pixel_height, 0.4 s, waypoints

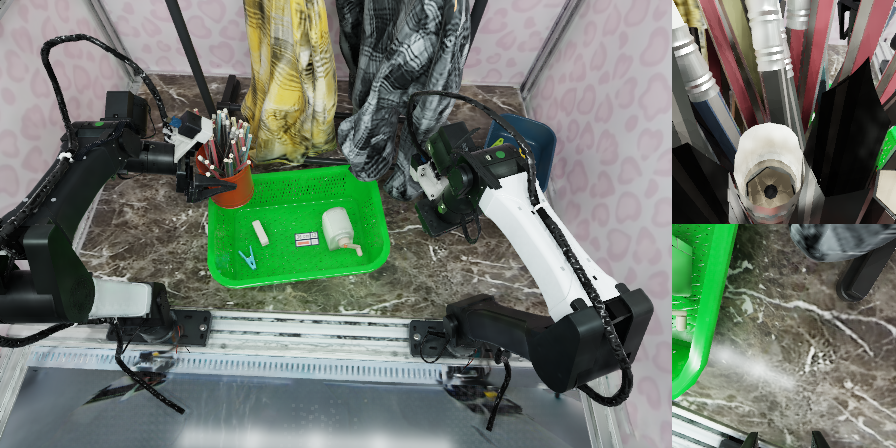R 203 686 366, -6 98 17, 91 -1 41, 31. L -190 615 451, 93 34 14, 14 3 -99, 92. Camera 857, 2 88 47, 100 -2 0

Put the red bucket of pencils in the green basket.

R438229162494493499501 L262183239495535495460
